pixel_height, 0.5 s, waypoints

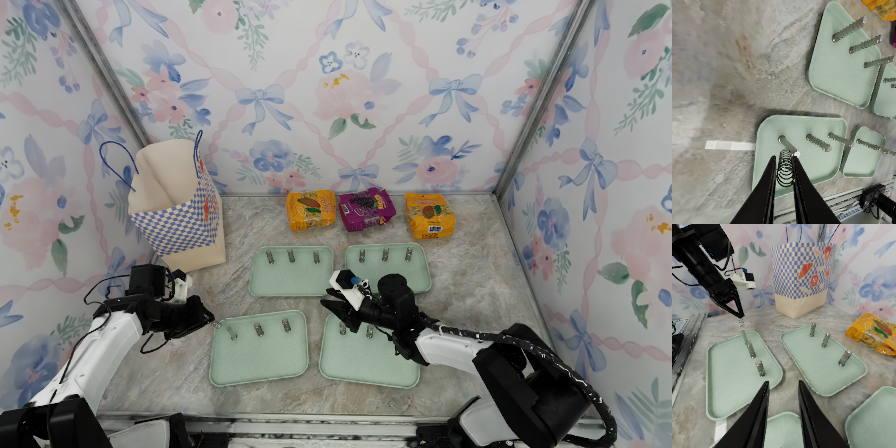R -41 726 385, -88 25 41, 43 2 90, 30. L -341 776 360, 32 87 36, 87 -42 24, 16. Camera 878, -3 76 64, 100 3 0

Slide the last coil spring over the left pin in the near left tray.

R329298152500500500501 L214319100500500500484
